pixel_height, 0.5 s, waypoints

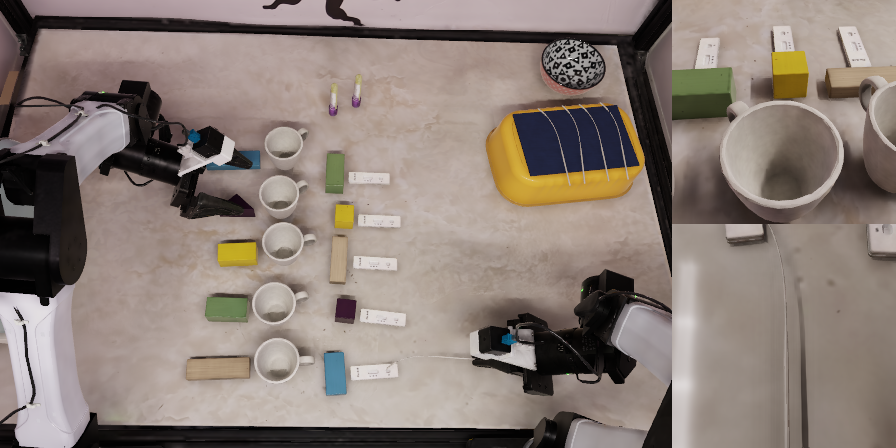R 237 830 151, -71 71 5, 6 -1 100, 1. L -124 779 400, 90 42 -10, -11 0 -99, 71. Camera 852, 3 92 40, 100 -3 0

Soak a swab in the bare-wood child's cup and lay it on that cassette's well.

R483361016500498496499 L239187072500499501501
